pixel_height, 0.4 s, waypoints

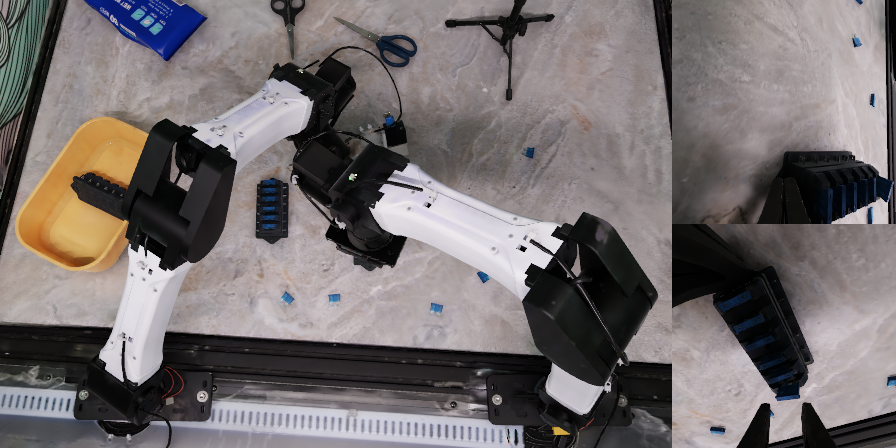R 26 781 213, 3 100 -2, 91 -4 -42, 21. L 29 826 307, 57 69 -44, 8 -58 -81, 0. Camera 845, -3 95 31, 100 3 0

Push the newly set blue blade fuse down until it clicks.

R370249060500500500484 L362203000503501508501
